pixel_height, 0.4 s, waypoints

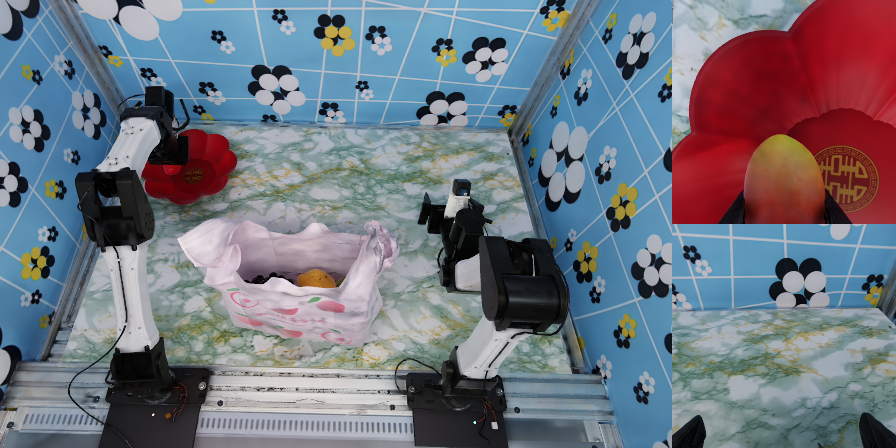R 278 796 554, 5 24 97, 100 0 -5, 92. L -424 834 698, -21 92 33, 97 18 14, 41. Camera 900, 1 86 52, 100 -1 0

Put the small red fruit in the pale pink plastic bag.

R446199104 L183149212497554484494
